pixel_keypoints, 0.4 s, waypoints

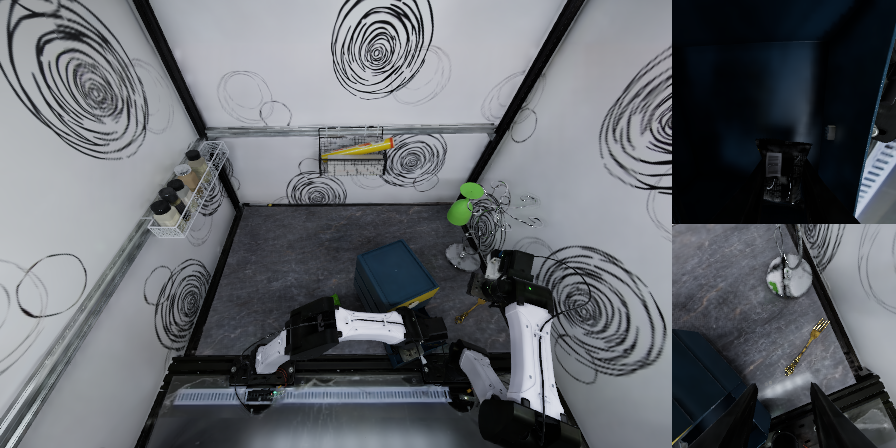R 451 201 736, 18 21 96, 93 29 -24, 55. L 224 392 769, 20 55 81, 34 74 -59, 37. Camera 893, 0 -65 -76

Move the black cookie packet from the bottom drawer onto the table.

R661599500632590499654601502 L573663443575685454567662448
